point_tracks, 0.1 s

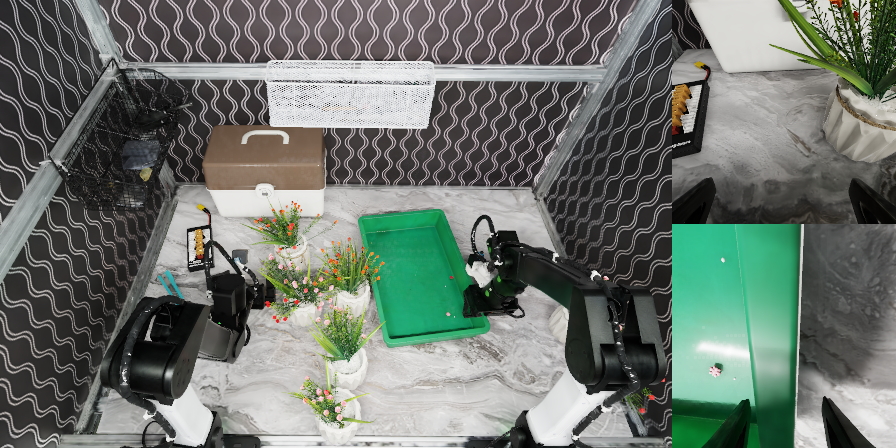R 338 212 943, -14 58 81, 98 -3 19, 52. L -215 128 967, -1 -43 90, 100 4 3, 99. Camera 894, 1 -63 -77
0: (500.8, 290.3, 0.846)
1: (463.3, 313.3, 0.936)
2: (490.5, 311.2, 0.949)
10: (237.9, 306.4, 0.858)
11: (272.9, 276.9, 0.968)
12: (224.2, 275.1, 0.965)

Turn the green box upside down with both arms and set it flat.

0: (500.8, 290.3, 0.846)
1: (470.9, 312.7, 0.940)
2: (483.1, 311.8, 0.946)
10: (237.9, 306.4, 0.858)
11: (272.9, 276.9, 0.968)
12: (224.2, 275.0, 0.965)
